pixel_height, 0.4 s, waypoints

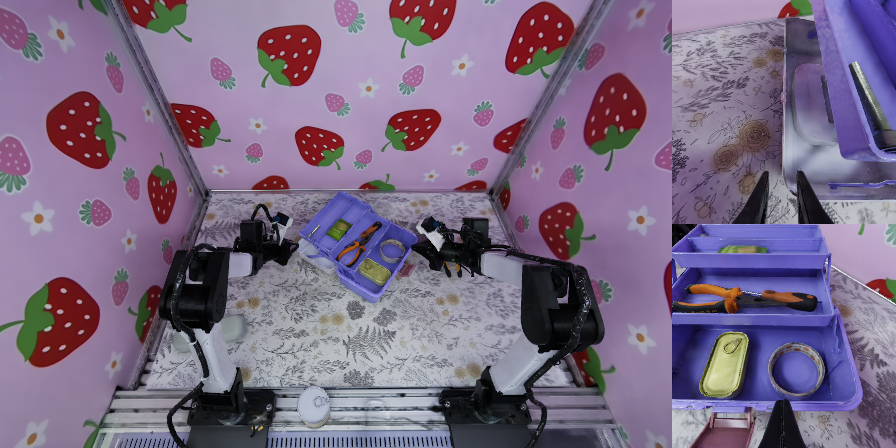R 236 761 526, -72 50 48, 56 0 83, 0. L -141 811 573, 55 57 61, 81 -18 -56, 21. Camera 877, 0 78 63, 100 0 0

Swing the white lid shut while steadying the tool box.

R415248117500500500500 L294240080507500498499
